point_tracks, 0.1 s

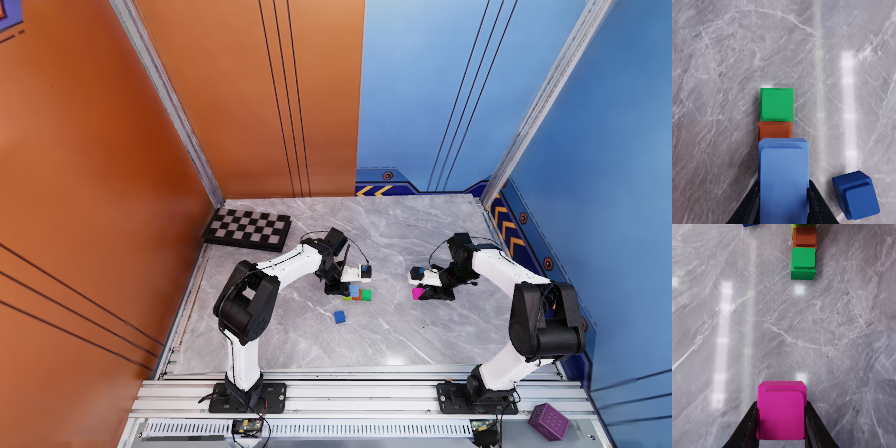R 267 215 882, -56 54 63, 0 -76 65, 31. L 35 211 912, 45 60 66, -3 75 -66, 31. Camera 900, -1 -64 -77
0: (453.0, 276.5, 0.806)
1: (423.2, 300.3, 0.865)
2: (419.9, 285.3, 0.898)
10: (329.6, 271.1, 0.833)
11: (346.8, 296.6, 0.895)
12: (346.9, 282.3, 0.929)

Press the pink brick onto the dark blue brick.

0: (453.1, 276.6, 0.806)
1: (422.8, 298.6, 0.869)
2: (420.3, 287.0, 0.894)
10: (331.9, 271.8, 0.839)
11: (348.3, 295.2, 0.907)
12: (348.3, 284.3, 0.933)
